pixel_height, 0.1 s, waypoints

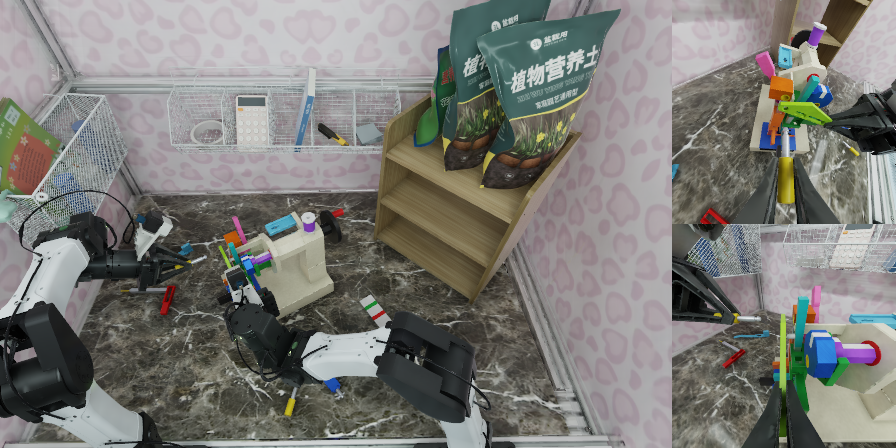R -210 707 415, -49 22 84, 86 0 51, 6. L -328 675 458, 81 48 32, 48 -26 -84, 13. Camera 879, -1 77 64, 100 1 0

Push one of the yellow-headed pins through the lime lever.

R243286174501501500494 L185264204499501500487
